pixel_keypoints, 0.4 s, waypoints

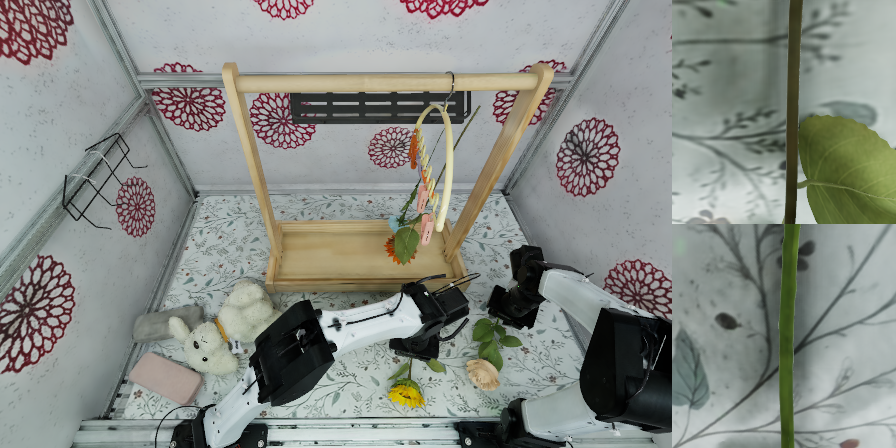R 424 243 794, 4 58 82, 83 43 -35, 30. L 180 303 725, 13 65 75, 96 12 -26, 29. Camera 798, 0 -64 -77

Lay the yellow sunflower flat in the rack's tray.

R681614507650632507673650503 L577667522583701518560692518
